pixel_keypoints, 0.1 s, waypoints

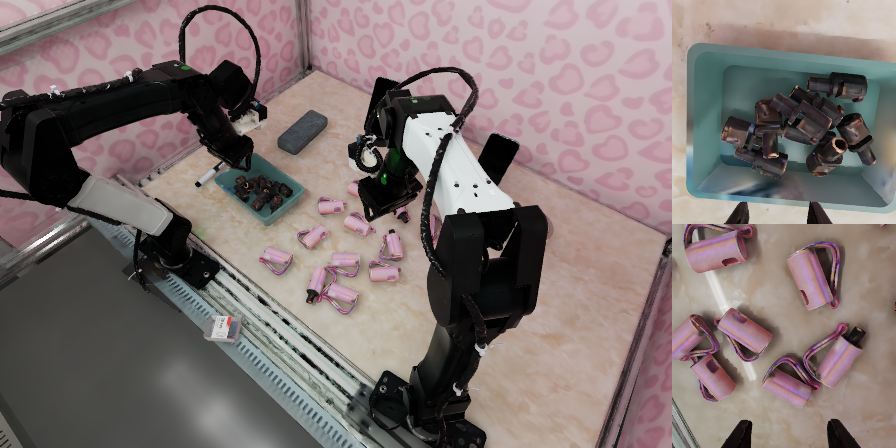R 83 -25 718, -17 51 84, 83 -39 41, 38. L -218 -138 845, 15 41 90, 79 49 -36, 29. Camera 733, 0 -58 -81

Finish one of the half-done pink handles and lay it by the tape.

R564435532538494536560485523 L383361501412416502399404499
